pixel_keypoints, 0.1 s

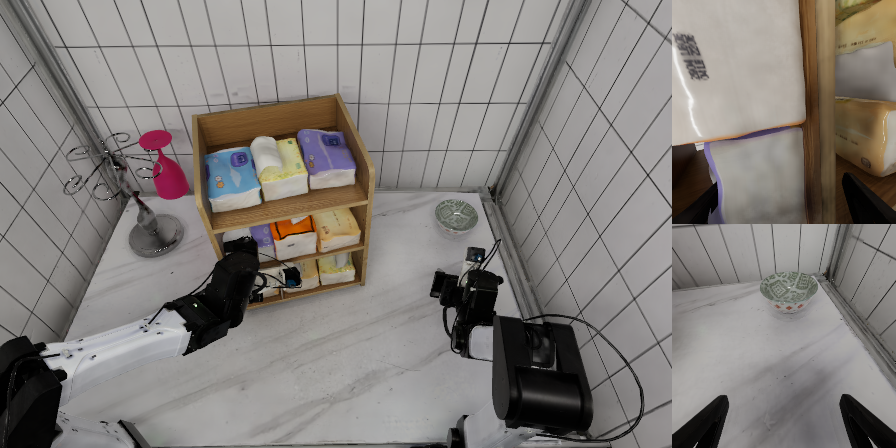R 295 126 939, 11 -38 92, 99 15 -6, 93. L -186 76 848, 1 -42 91, 1 91 42, 93. Camera 882, -1 -64 -76

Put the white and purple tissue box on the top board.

L403618500417591497412531490
